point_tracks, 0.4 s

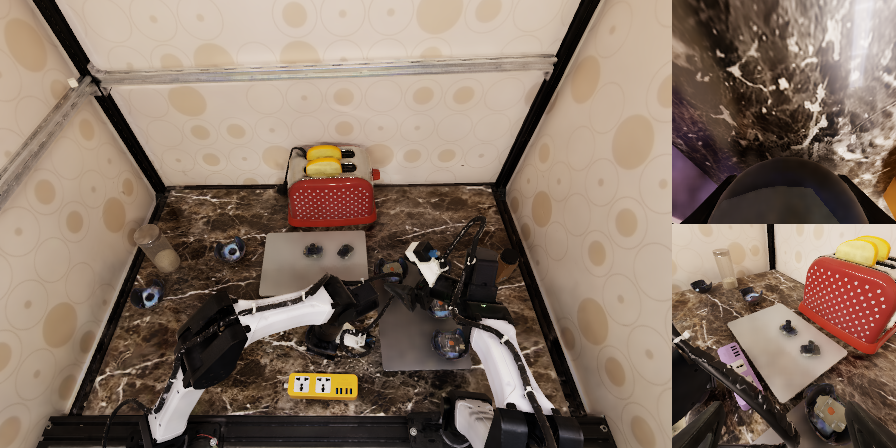R 145 109 812, -76 -24 60, 59 -64 49, 86. L -34 289 891, -16 56 81, -23 78 -58, 72. Camera 903, -3 -61 -79
0: (450.3, 290.4, 0.740)
1: (387.8, 289.1, 0.786)
2: (411.3, 255.9, 0.838)
10: (329.6, 323.9, 0.794)
11: (317.7, 358.1, 0.865)
12: (326.8, 322.5, 0.918)

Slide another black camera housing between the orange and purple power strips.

0: (450.3, 290.4, 0.740)
1: (387.8, 289.2, 0.786)
2: (411.4, 255.9, 0.839)
10: (330.9, 326.0, 0.794)
11: (318.8, 359.9, 0.865)
12: (327.3, 326.3, 0.916)
